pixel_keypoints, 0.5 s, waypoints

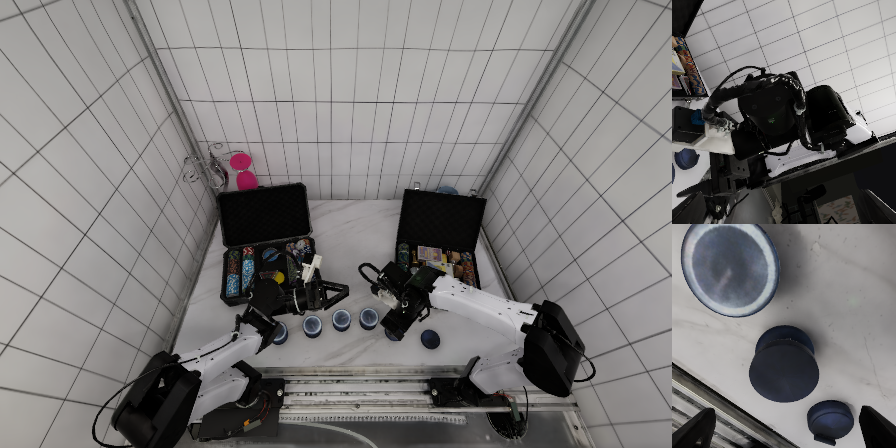R 190 288 804, -3 64 77, 68 -55 48, 92. L 19 171 683, 98 -18 3, -3 -34 -94, 93. Camera 892, 0 -64 -77

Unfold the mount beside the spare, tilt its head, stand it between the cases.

R567632552548676546571633546 L461616504507599504508607502
